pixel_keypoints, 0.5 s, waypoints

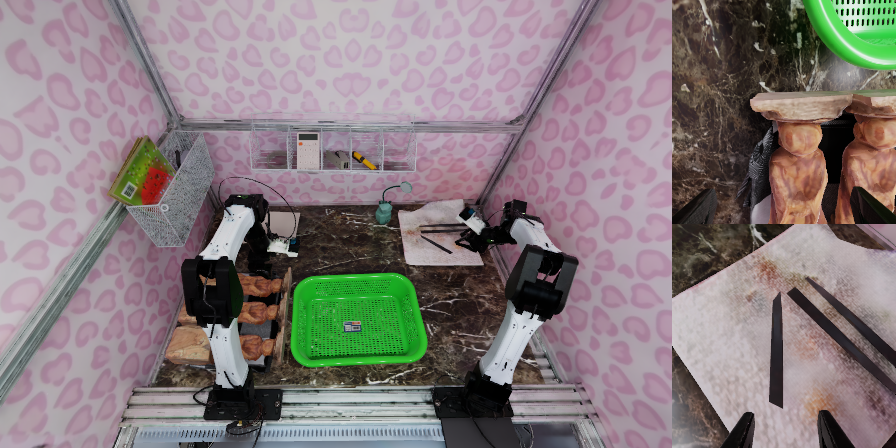R 442 53 989, -49 14 86, 65 -60 47, 39. L -205 129 881, 17 72 67, -1 68 -73, 85. Camera 889, -1 -65 -76

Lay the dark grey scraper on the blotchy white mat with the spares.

R660514480623530476631511484 L420524495430586484436545497
